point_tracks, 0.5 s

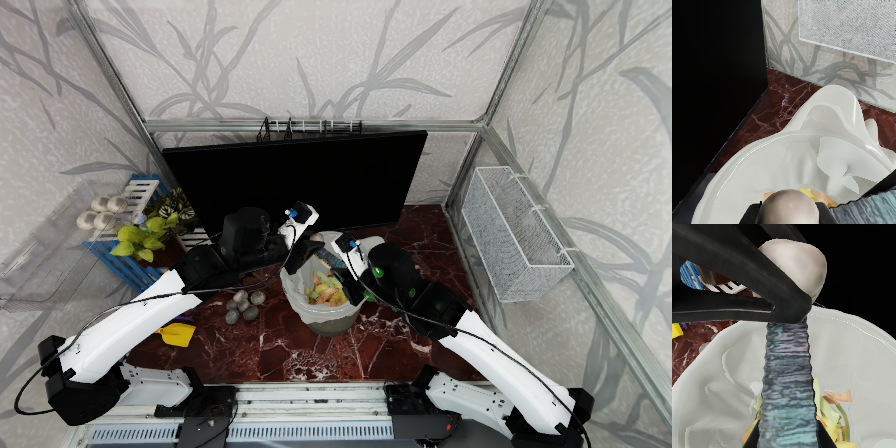R 6 104 641, -65 -15 74, 68 -56 48, 23. L -47 40 640, 75 -14 64, 56 66 -51, 28. Camera 894, 0 -65 -76
0: (378.3, 285.2, 0.552)
1: (332.3, 274.9, 0.631)
2: (344.8, 263.1, 0.651)
10: (268.5, 252.0, 0.562)
11: (321.1, 248.3, 0.627)
12: (310.4, 234.2, 0.652)

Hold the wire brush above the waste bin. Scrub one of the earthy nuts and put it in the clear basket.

0: (379.4, 286.8, 0.552)
1: (336.9, 273.1, 0.637)
2: (342.7, 267.6, 0.646)
10: (256.1, 239.5, 0.517)
11: (309.0, 235.0, 0.595)
12: (304.2, 228.8, 0.605)
